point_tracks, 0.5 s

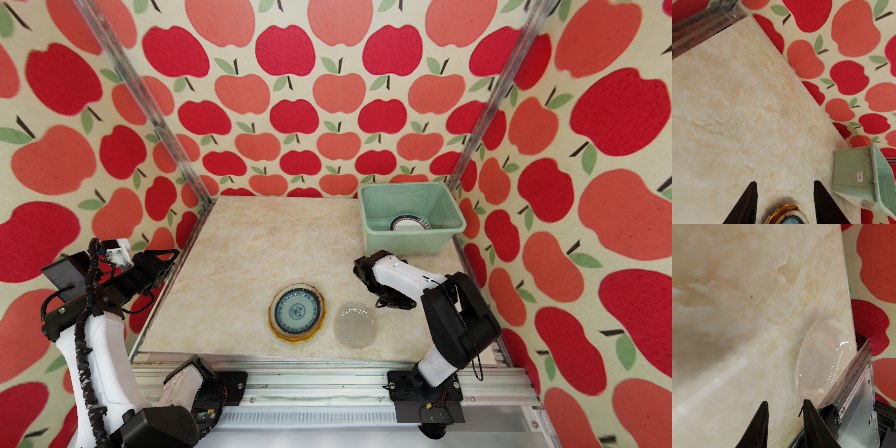R 234 253 721, 67 49 56, 69 -14 -71, 26. L -440 91 607, 14 -35 93, 60 -72 -36, 40. Camera 793, 0 -63 -77
0: (389.2, 291.2, 0.655)
1: (403.1, 302.7, 0.738)
2: (416.4, 304.2, 0.705)
10: (127.2, 284.7, 0.496)
11: (175.6, 250.2, 0.596)
12: (168.0, 265.2, 0.618)

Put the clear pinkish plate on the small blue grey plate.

0: (400.7, 290.2, 0.665)
1: (414.3, 306.0, 0.738)
2: (427.4, 309.3, 0.702)
10: (127.3, 284.7, 0.496)
11: (175.6, 250.3, 0.596)
12: (168.1, 265.2, 0.618)
